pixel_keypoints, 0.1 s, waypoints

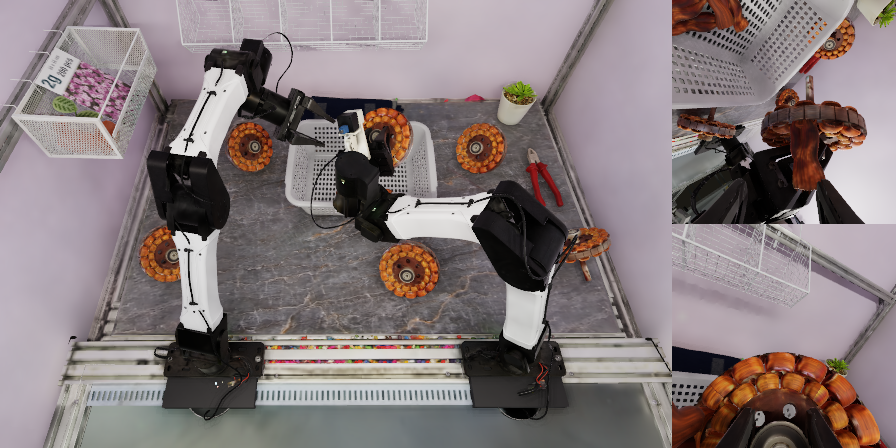R 85 -185 828, 33 -81 48, 86 6 -50, 31. L -26 -191 834, 87 31 39, 41 -88 -21, 44. Camera 872, -2 -51 -86

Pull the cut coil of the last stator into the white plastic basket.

R523439530536375520545374537 L434325500493342501482381499
